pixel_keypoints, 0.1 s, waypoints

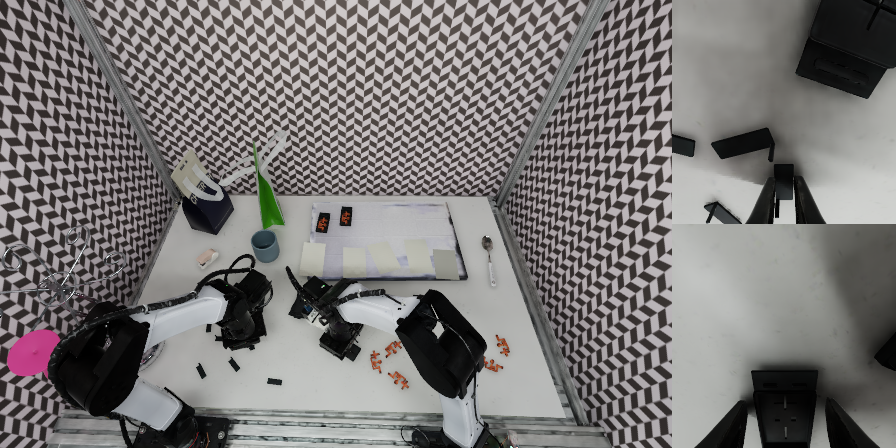R 17 309 871, 4 65 76, 55 -65 53, 53. L -222 307 879, 2 64 77, 94 -26 20, 15. Camera 881, -2 -64 -77

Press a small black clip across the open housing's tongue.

R504648501497697501513658505 L405648502419675500411679503
